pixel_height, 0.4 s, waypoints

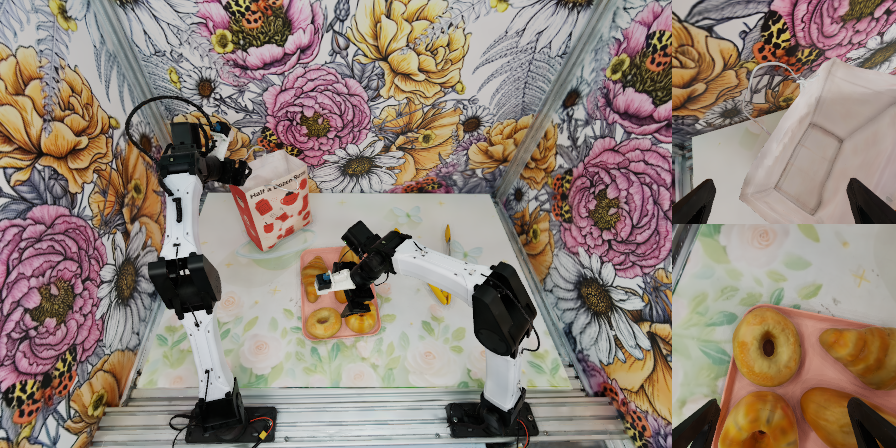R 14 776 404, -52 84 -11, -29 -5 96, 93. L -283 591 706, 26 61 74, 94 -1 -33, 93. Camera 888, 0 76 65, 100 -1 0

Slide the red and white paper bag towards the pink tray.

R337304107493494498500
